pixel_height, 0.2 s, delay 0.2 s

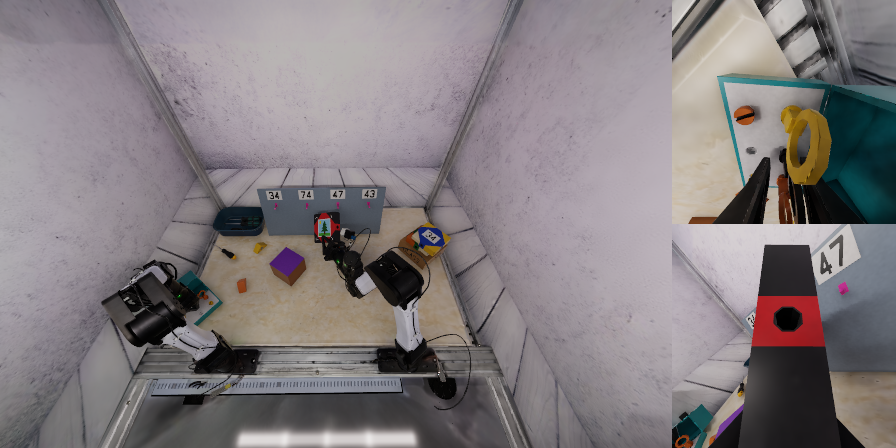R -40 725 554, -53 -6 85, 67 58 46, 30. L -557 845 324, 2 100 2, -85 0 53, 29. Camera 893, 0 75 66, 100 0 0

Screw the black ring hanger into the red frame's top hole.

R327239168500500500470 L191305065511476508499
